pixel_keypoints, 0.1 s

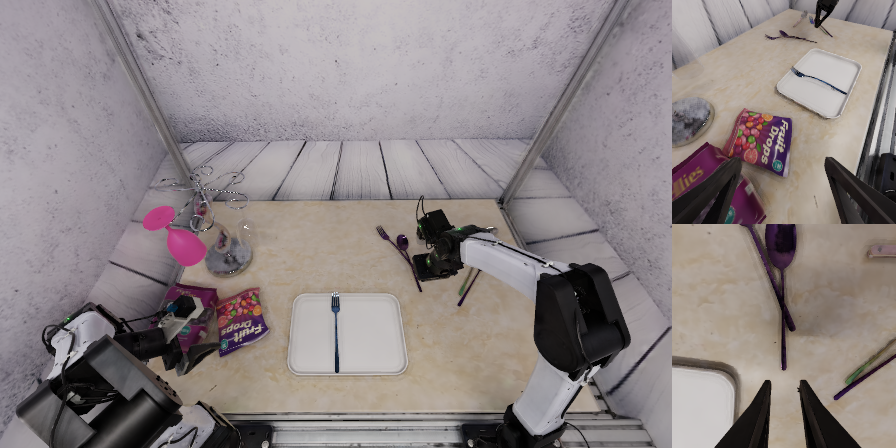R 254 142 833, -2 43 90, 99 -12 8, 29. L -289 237 659, 68 3 73, 57 61 -55, 83. Camera 800, -1 -66 -75

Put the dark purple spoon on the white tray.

R603551498581572499595569499 L311679500381688497365629503
